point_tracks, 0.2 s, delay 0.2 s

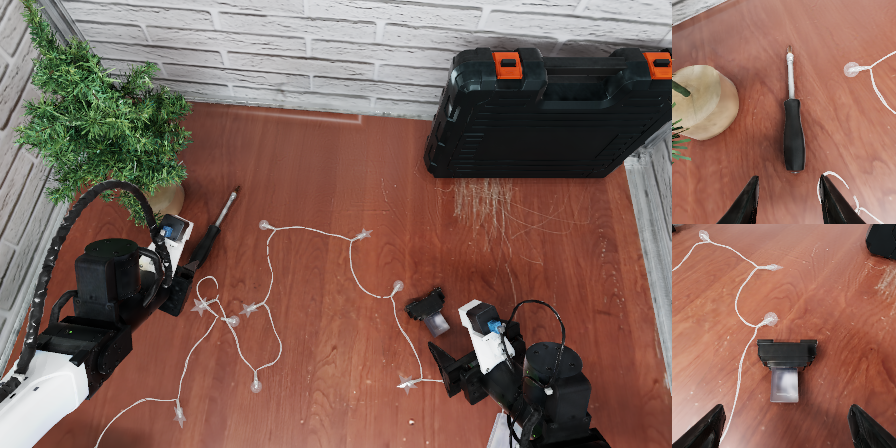R 192 175 674, -39 -38 84, 88 -43 21, 87. L -258 62 713, 14 -33 93, 91 42 1, 44. Camera 757, 0 -41 -91
0: (515.1, 390.0, 0.574)
1: (430.1, 353.0, 0.663)
2: (485.9, 319.5, 0.685)
10: (139.5, 297.5, 0.601)
11: (198.2, 269.8, 0.714)
12: (162.9, 253.6, 0.713)

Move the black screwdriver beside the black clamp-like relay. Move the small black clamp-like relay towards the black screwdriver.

0: (500.5, 374.0, 0.597)
1: (420.3, 339.8, 0.687)
2: (475.2, 307.9, 0.709)
10: (152.6, 288.8, 0.625)
11: (206.9, 262.6, 0.737)
12: (171.7, 247.4, 0.736)
